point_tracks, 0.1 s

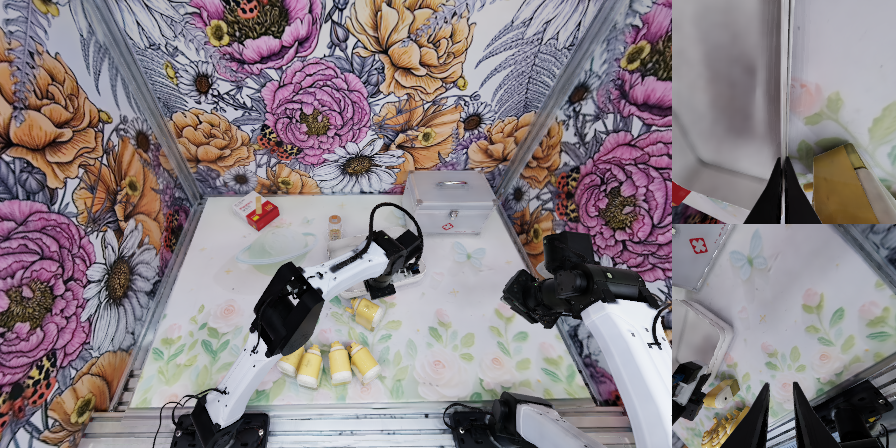R 389 174 648, -1 34 94, 71 66 -23, 25. L 103 177 821, -5 46 88, 26 86 -44, 4. Camera 798, 0 -65 -76
0: (547.9, 296.1, 0.535)
1: (502.1, 294.7, 0.653)
2: (519.1, 309.2, 0.642)
10: (380.2, 273.3, 0.715)
11: (373.8, 290.7, 0.816)
12: (371.1, 282.6, 0.826)

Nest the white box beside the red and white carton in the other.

0: (547.9, 296.1, 0.535)
1: (502.0, 294.6, 0.653)
2: (519.1, 309.2, 0.642)
10: (379.5, 274.2, 0.719)
11: (373.7, 294.2, 0.816)
12: (369.7, 281.9, 0.833)
